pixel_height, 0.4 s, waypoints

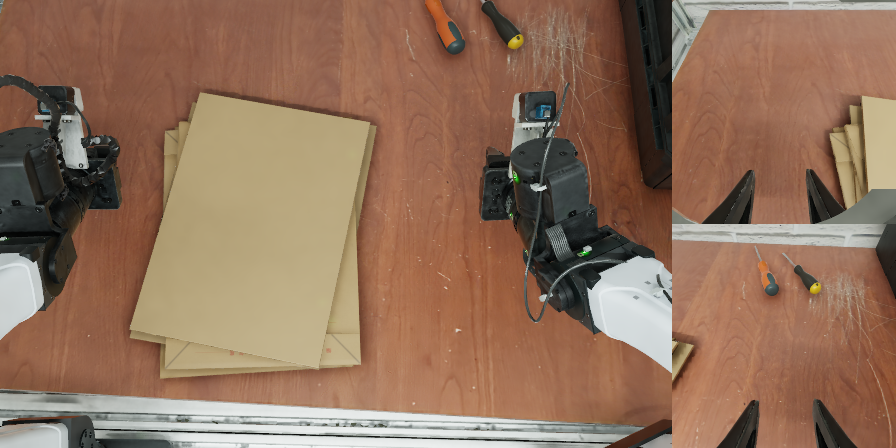R 194 769 361, -5 59 80, 100 1 6, 40. L -315 784 380, -2 60 80, 100 3 0, 41. Camera 878, -2 94 34, 100 2 0

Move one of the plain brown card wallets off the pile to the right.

R432194093435518506501 L135177086432515502499
